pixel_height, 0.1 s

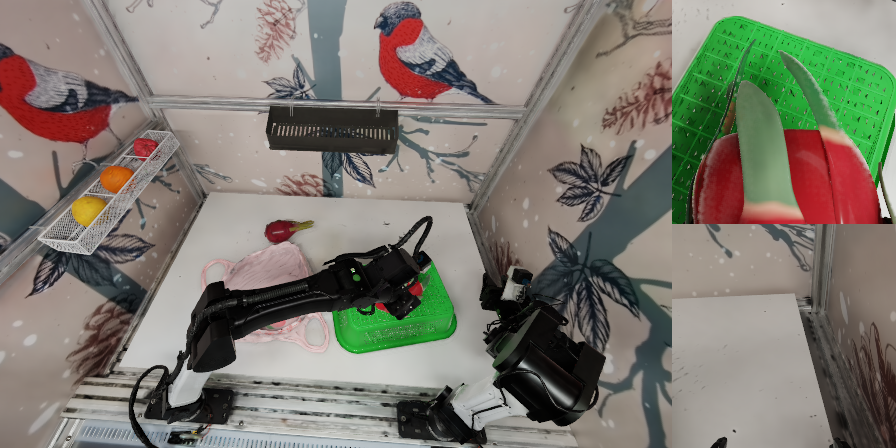R 455 686 365, 12 20 97, 99 1 -13, 44. L 171 631 304, 56 75 35, 52 1 -86, 76. Camera 814, 0 77 64, 100 0 0

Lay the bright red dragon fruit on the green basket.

R495279128500500500501 L415289178502491497459
